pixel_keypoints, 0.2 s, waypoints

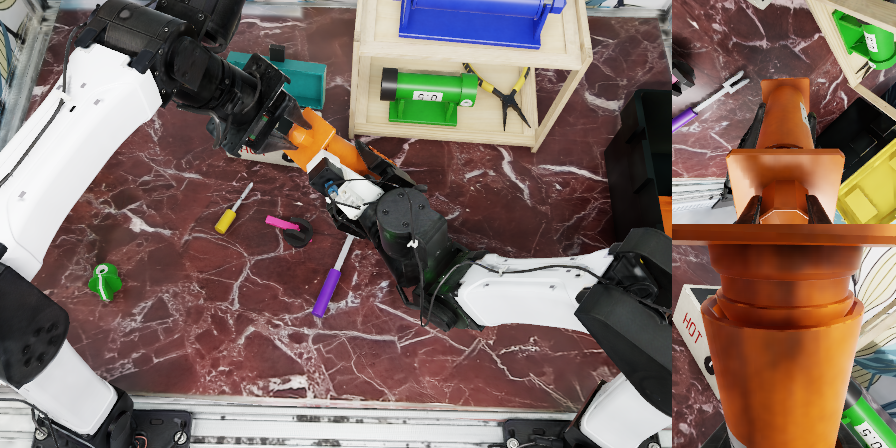R 17 -82 779, -41 -72 56, 68 -65 -33, 46. L -48 -109 694, 59 24 77, 58 -79 -20, 26. Camera 822, 1 -41 -91

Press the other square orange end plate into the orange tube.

R554505500508416491518400511 L386301504464353507455374499
